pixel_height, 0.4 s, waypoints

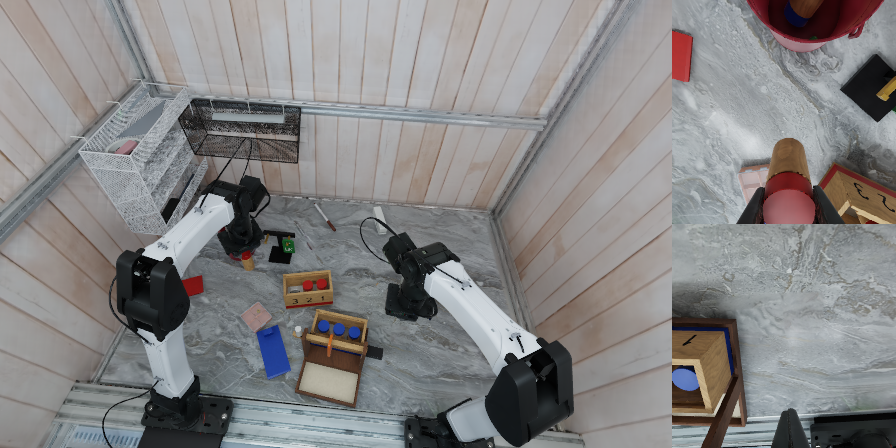R 173 724 318, -1 100 1, 98 1 -22, 0. L -238 718 497, -12 99 10, 82 4 56, 29. Camera 880, 1 77 64, 100 -2 0

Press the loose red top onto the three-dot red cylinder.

R403316156500500500500 L259254181493585500489
